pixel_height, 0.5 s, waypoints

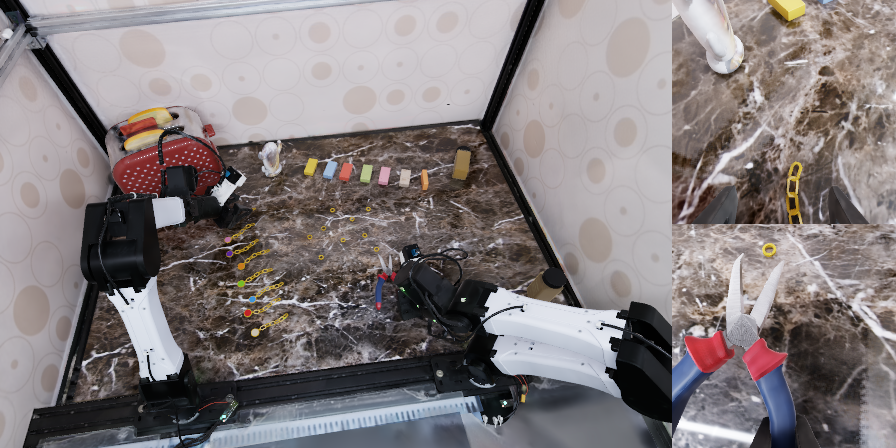R 140 819 373, -23 80 55, 96 9 27, 13. L -275 821 634, 56 62 55, 67 4 -74, 56. Camera 859, -2 82 57, 100 2 0

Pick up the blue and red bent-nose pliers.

R406291042501500501487 L241205038500500500499
